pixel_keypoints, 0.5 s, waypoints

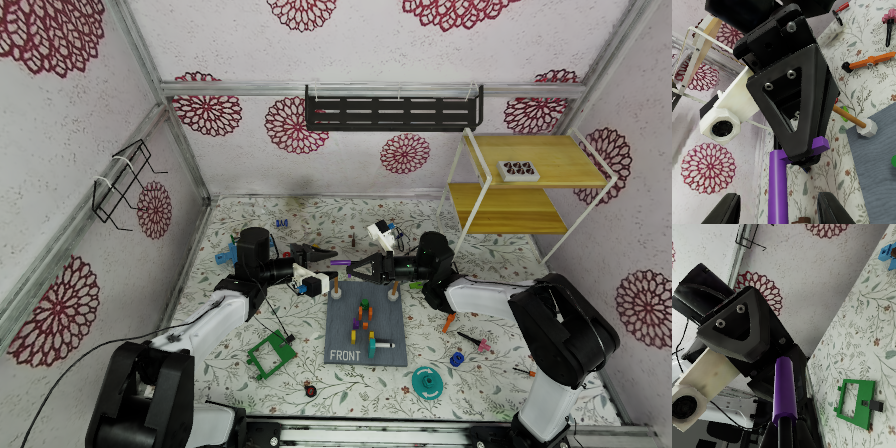R 38 106 718, -100 3 2, 3 31 95, 8. L -10 92 716, 94 -8 33, 0 97 25, 42. Camera 833, -1 -65 -76

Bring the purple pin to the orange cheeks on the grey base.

R568566500517568506516570495 L445569501496580505496537504
